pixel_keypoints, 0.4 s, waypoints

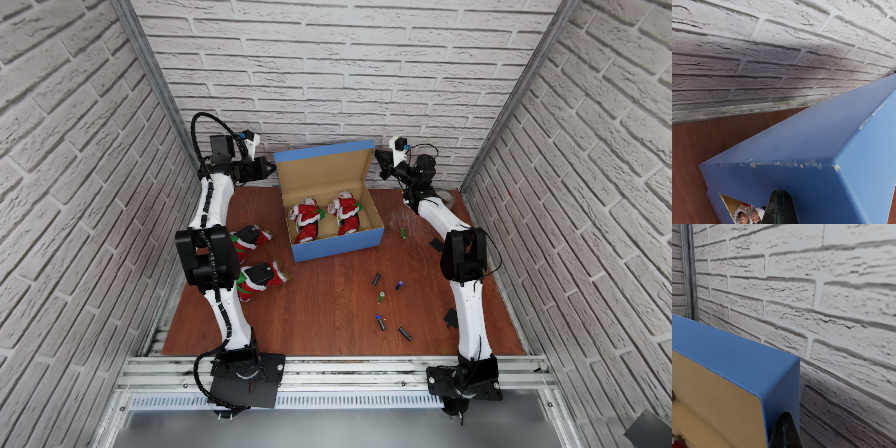R 139 -248 941, -73 -63 27, 68 -63 38, 0. L -209 -185 891, 57 -25 78, 81 0 -59, 0. Camera 886, 4 -61 -79

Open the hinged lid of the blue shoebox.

R567423509540392509544388509 L404420502435413505431414504
